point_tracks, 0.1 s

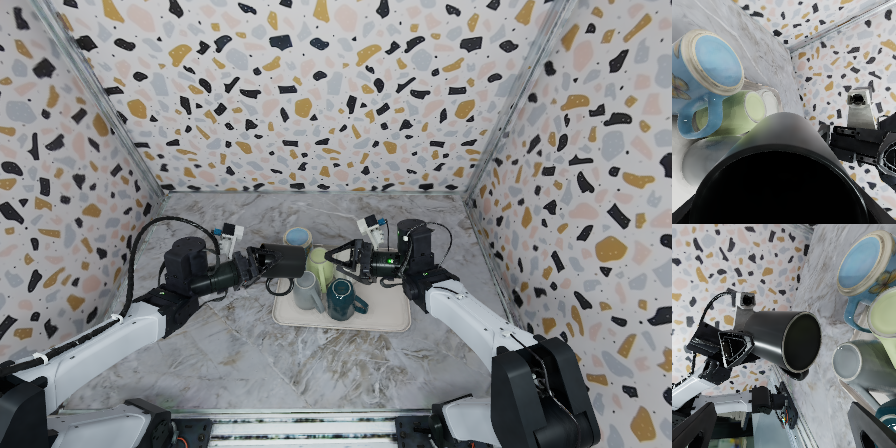R 0 87 677, -95 -1 30, 27 40 88, 94. L -153 90 699, 80 -20 56, 45 -41 -79, 80. Camera 792, 2 -64 -77
0: (389.1, 264.9, 0.641)
1: (329.0, 254.4, 0.627)
2: (342.4, 268.6, 0.727)
10: (219.1, 277.3, 0.631)
11: (277.5, 255.2, 0.660)
12: (265.5, 268.4, 0.738)

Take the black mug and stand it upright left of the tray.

0: (387.2, 267.2, 0.637)
1: (325.7, 265.4, 0.646)
2: (349.1, 273.4, 0.741)
10: (207.4, 277.6, 0.619)
11: (264.2, 263.8, 0.684)
12: (253.0, 270.6, 0.724)
